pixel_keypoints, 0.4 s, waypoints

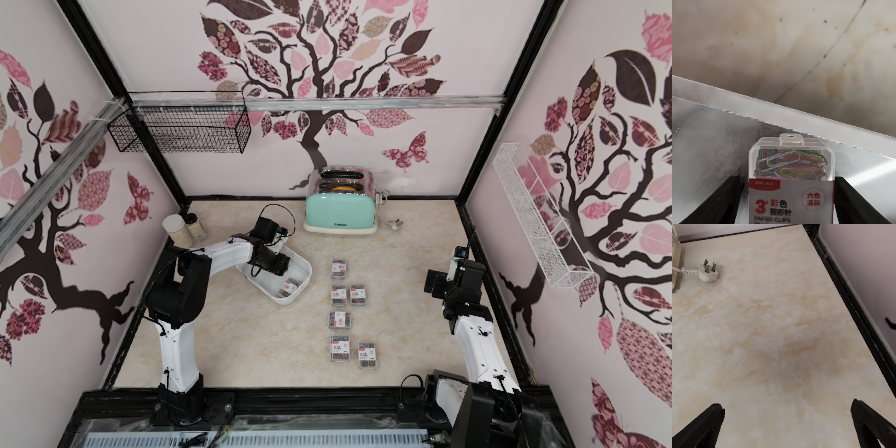R 325 160 865, 19 -14 97, 97 18 -16, 93. L -203 141 1027, 14 33 93, 92 31 -25, 63. Camera 899, -1 -64 -77

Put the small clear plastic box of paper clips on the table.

R620605500592576500632588500 L429549501449566504434558498
